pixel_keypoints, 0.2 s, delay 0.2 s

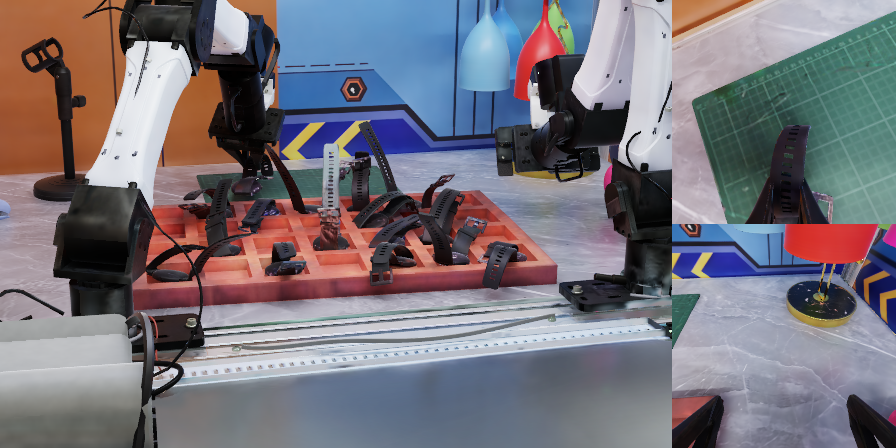R 289 -96 1590, -5 10 99, 100 -6 6, 96. L -128 -96 1686, 4 62 78, 98 13 -16, 20. Camera 471, 0 -95 -30

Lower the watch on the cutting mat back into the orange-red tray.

R720378500660404500739397500 L411234456431323461409319460
